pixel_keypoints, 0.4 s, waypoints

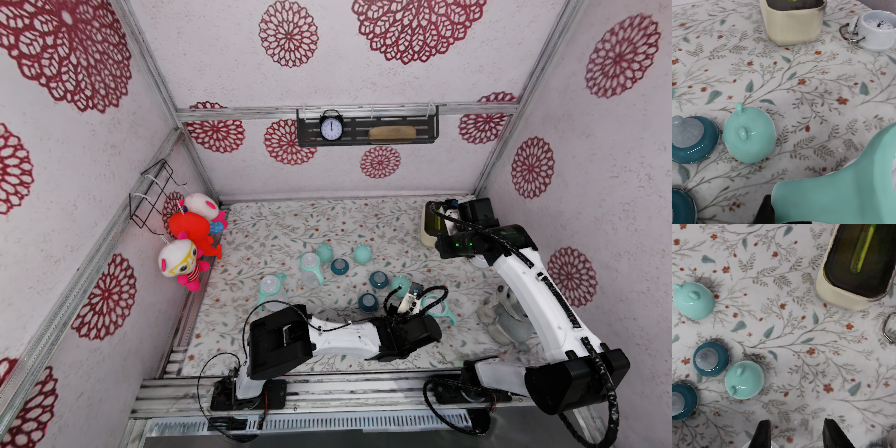R 303 60 783, -9 11 99, 99 -12 11, 30. L 216 234 811, 38 -29 88, 91 30 -30, 10. Camera 895, -2 -64 -76

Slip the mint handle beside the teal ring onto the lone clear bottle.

R630529500597533499616530500 L565664540574629539567625535
